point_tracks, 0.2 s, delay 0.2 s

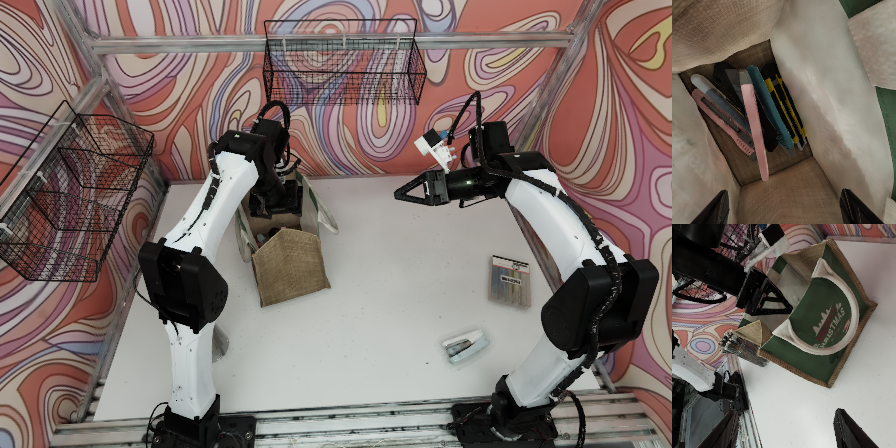R 138 -61 711, -92 14 36, 36 -8 93, 60. L -120 -25 808, 15 43 89, 99 -7 -13, 69. Camera 827, 0 -62 -78
0: (464.7, 183.7, 0.667)
1: (399.5, 194.4, 0.673)
2: (406.3, 194.4, 0.748)
10: (267.7, 186.4, 0.701)
11: (303.1, 211.7, 0.802)
12: (266.1, 214.6, 0.814)

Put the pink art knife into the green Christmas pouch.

0: (464.7, 183.7, 0.667)
1: (399.5, 194.5, 0.673)
2: (406.3, 194.5, 0.748)
10: (244.0, 164.9, 0.611)
11: (290.4, 179.6, 0.719)
12: (250.0, 186.4, 0.735)
